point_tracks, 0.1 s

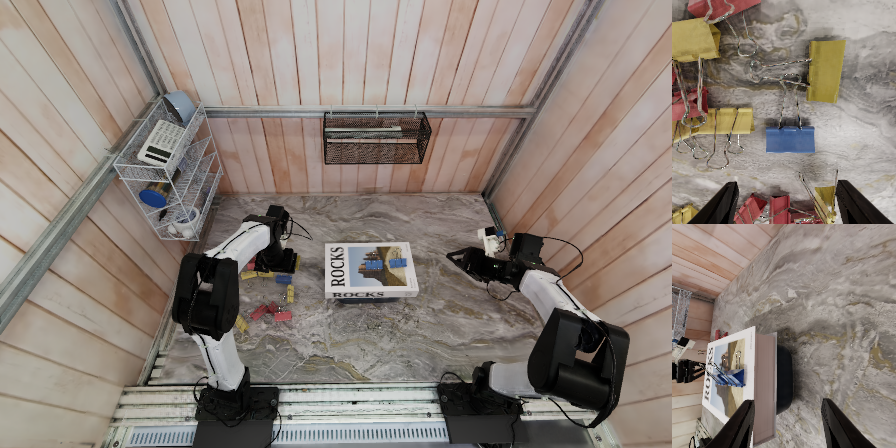R 349 104 859, -59 -12 80, 68 45 57, 47. L -178 145 921, 1 56 83, 100 7 -6, 69. Camera 883, 0 -63 -78
0: (497.5, 269.7, 0.763)
1: (450.0, 255.3, 0.840)
2: (460.3, 264.0, 0.878)
10: (272.2, 251.8, 0.822)
11: (293.4, 271.3, 0.919)
12: (265.5, 269.2, 0.924)

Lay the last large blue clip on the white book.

0: (497.5, 269.7, 0.763)
1: (449.9, 255.3, 0.839)
2: (460.3, 264.0, 0.878)
10: (275.7, 257.1, 0.853)
11: (295.5, 276.8, 0.948)
12: (268.1, 274.6, 0.952)
